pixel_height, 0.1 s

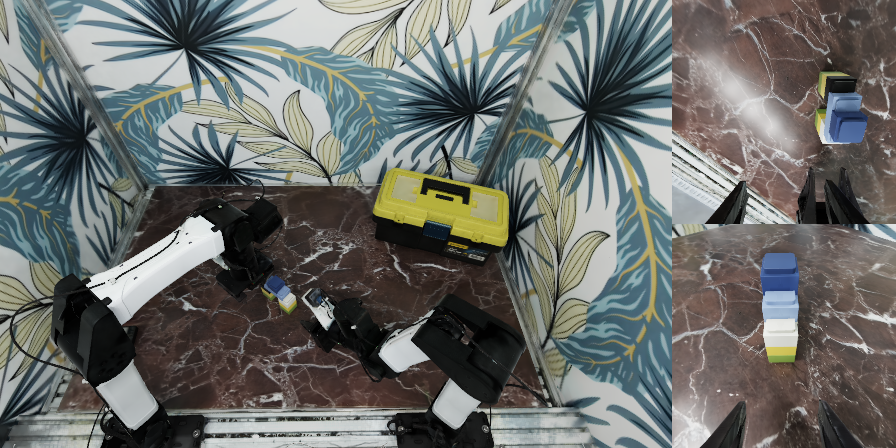R -52 823 367, -68 49 55, 63 0 78, 50. L -181 711 378, 0 100 -1, 62 1 78, 56. Camera 881, 1 78 62, 100 -1 0

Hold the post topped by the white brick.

done
